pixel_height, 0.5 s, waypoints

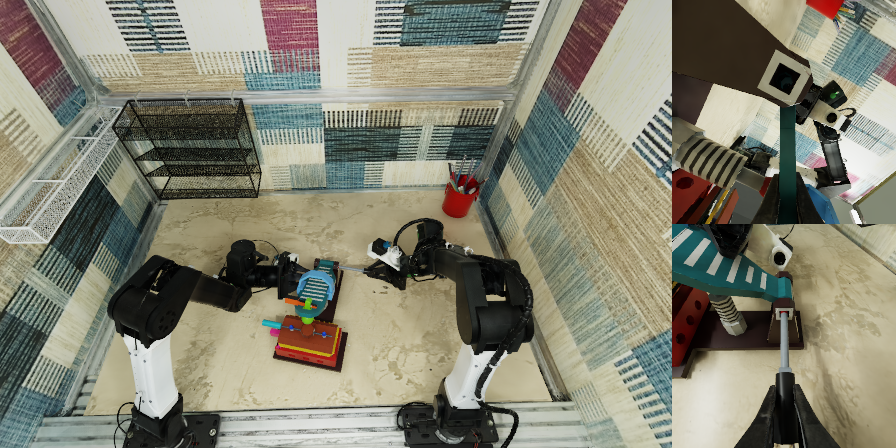R 86 790 478, -83 52 18, 21 -1 98, 16. L -72 758 444, 99 10 3, 8 -88 47, 10. Camera 881, -1 77 63, 100 2 0

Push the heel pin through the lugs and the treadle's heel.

R374271091498500501484 L313277120499499501490
